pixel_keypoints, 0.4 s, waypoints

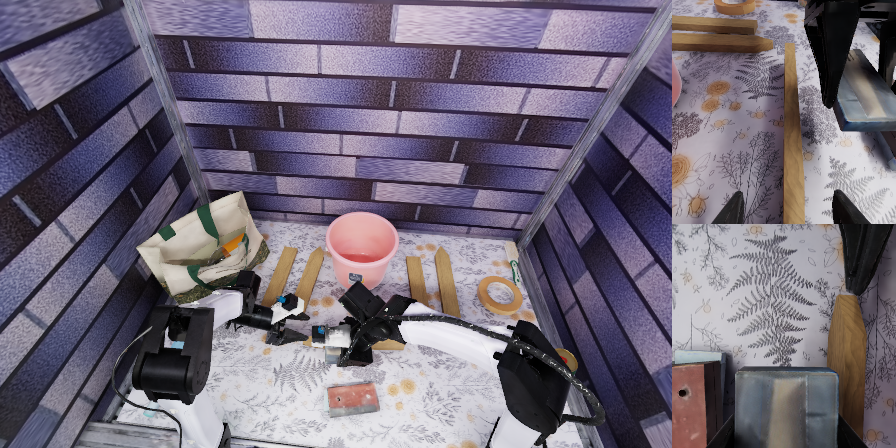R 11 319 796, -48 61 63, -4 -73 68, 51. L -84 273 845, 90 31 29, -1 70 -72, 54. Camera 885, 1 -70 -71

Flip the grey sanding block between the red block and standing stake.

R529671516508716524507685508 L423638507465673510467638502
